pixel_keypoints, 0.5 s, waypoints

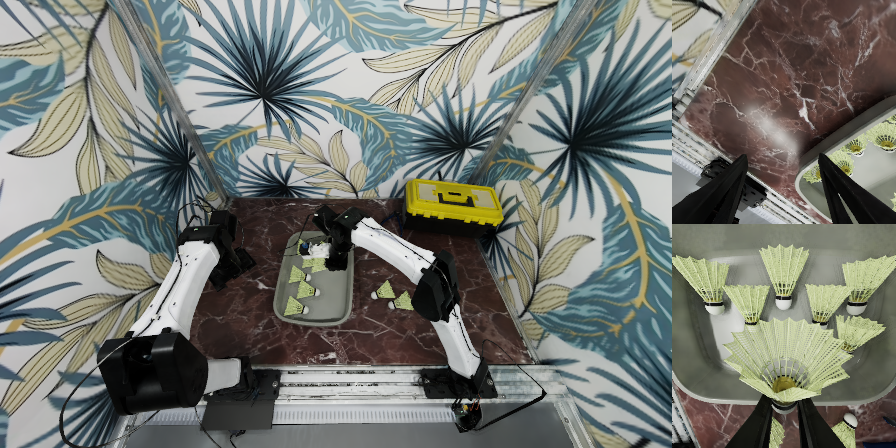R -13 139 757, -20 60 77, 7 -78 62, 24. L -299 158 685, -13 52 84, 71 -55 45, 74. Camera 798, 2 -62 -78

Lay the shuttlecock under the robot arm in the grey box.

R504545550496577549497564538 L391555500416562503387594497
